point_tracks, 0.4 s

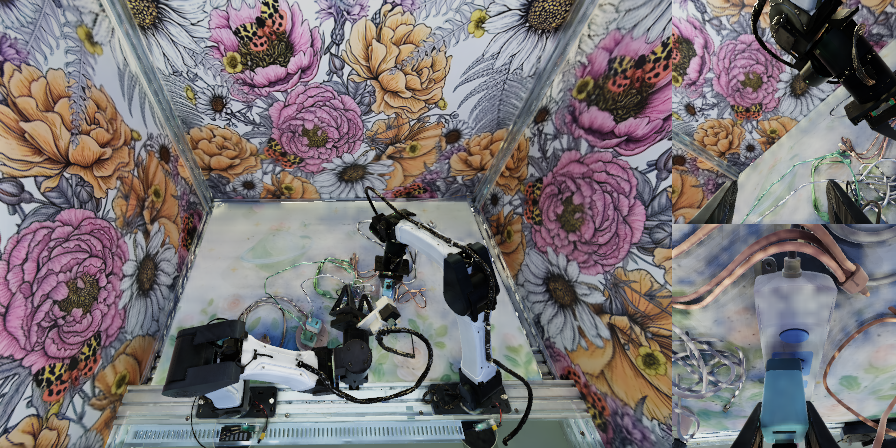R 164 192 899, -3 83 56, 99 12 -11, 26. L 48 174 702, 5 -76 65, 69 50 53, 62. Camera 887, 1 -64 -76
0: (393.6, 255.9, 0.831)
1: (380.6, 283.8, 0.901)
2: (395.3, 285.9, 0.896)
10: (354.9, 345.0, 0.625)
11: (365.9, 300.5, 0.724)
12: (344.1, 288.4, 0.681)

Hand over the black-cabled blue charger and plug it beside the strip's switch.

0: (392.4, 259.3, 0.850)
1: (381.0, 286.4, 0.921)
2: (394.3, 288.1, 0.916)
10: (354.8, 345.0, 0.625)
11: (365.9, 300.6, 0.724)
12: (344.0, 288.4, 0.681)
